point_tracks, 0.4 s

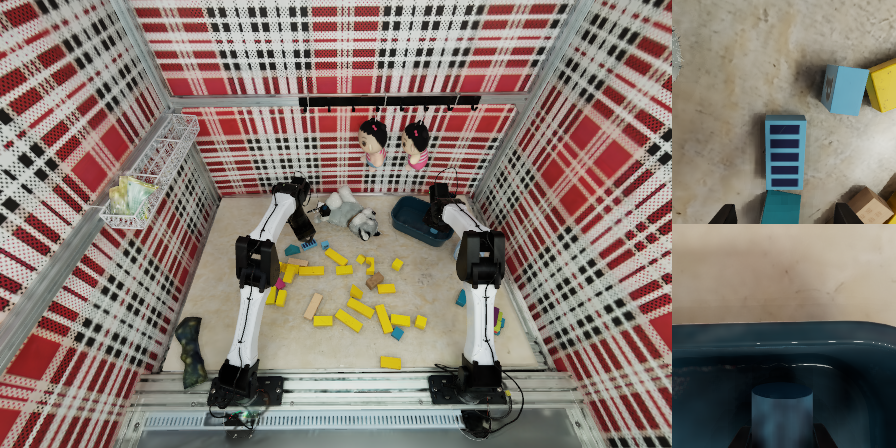R 408 4 1102, 29 24 93, 82 44 -37, 28. L -112 43 1017, 16 57 81, 47 68 -56, 49. Camera 888, -1 -63 -78
0: (439.1, 217.2, 0.991)
1: (431.5, 222.3, 1.111)
2: (443.0, 227.6, 1.094)
10: (297.1, 216.5, 0.920)
11: (309.8, 242.1, 0.997)
12: (302.1, 229.1, 1.036)

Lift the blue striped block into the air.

0: (439.4, 217.2, 0.987)
1: (430.1, 222.4, 1.109)
2: (444.9, 229.2, 1.086)
10: (300.4, 223.5, 0.957)
11: (312.5, 247.2, 1.037)
12: (305.1, 234.3, 1.075)
